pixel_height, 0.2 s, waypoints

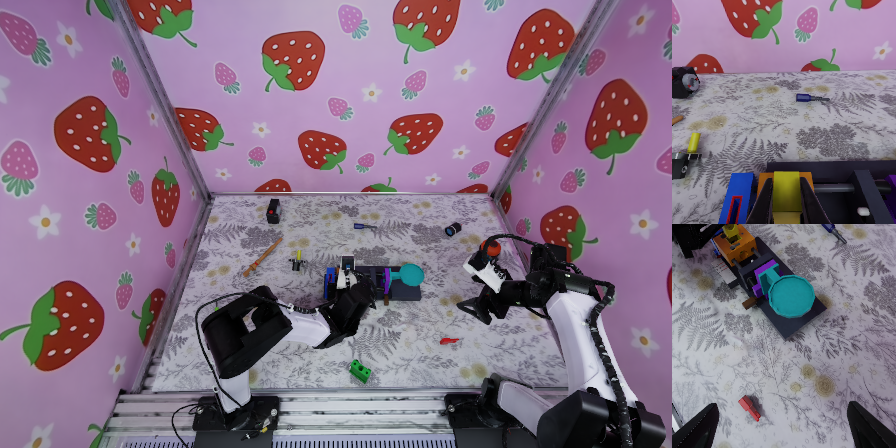R 335 700 358, -53 74 41, 62 1 78, 91. L 29 766 459, 3 27 96, 100 1 -3, 18. Camera 883, 0 77 64, 100 0 0

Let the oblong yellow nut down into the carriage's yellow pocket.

R470292183500500500501 L346272109501498497482
